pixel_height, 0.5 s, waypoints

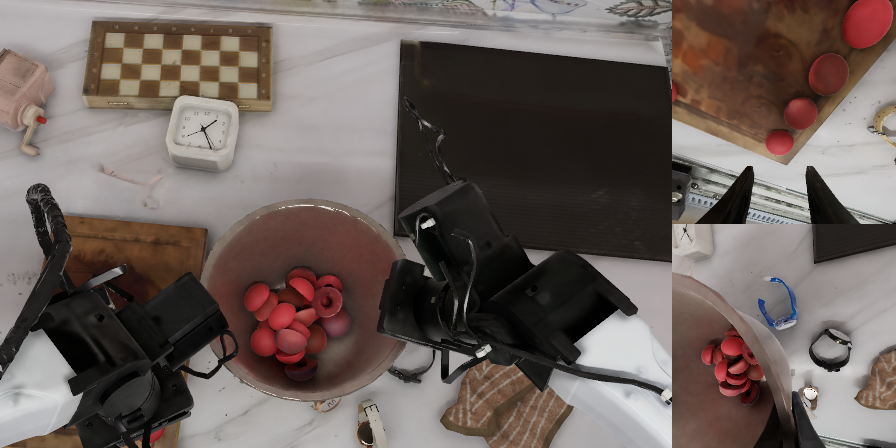R 123 704 240, -27 92 29, 94 32 -15, 8. L -130 789 150, 0 100 0, 89 0 45, 45. Camera 863, 8 90 42, 100 -8 0

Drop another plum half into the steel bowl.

R400310159500500500492 L152416051502500497501
